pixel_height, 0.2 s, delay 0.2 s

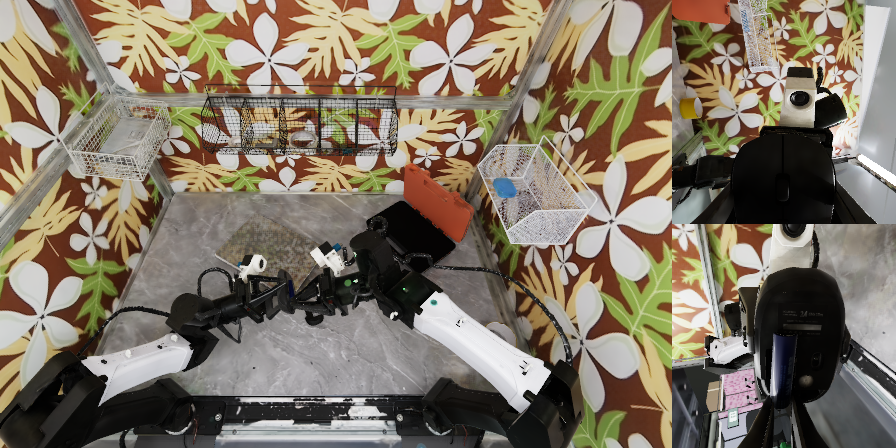R -72 593 279, -94 31 -11, 31 95 7, 13. L -103 611 317, 94 -25 23, -25 -97 -3, 57. Camera 882, 1 78 63, 100 -1 0

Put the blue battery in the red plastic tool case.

R302301294501501500493 L285288273501499499474
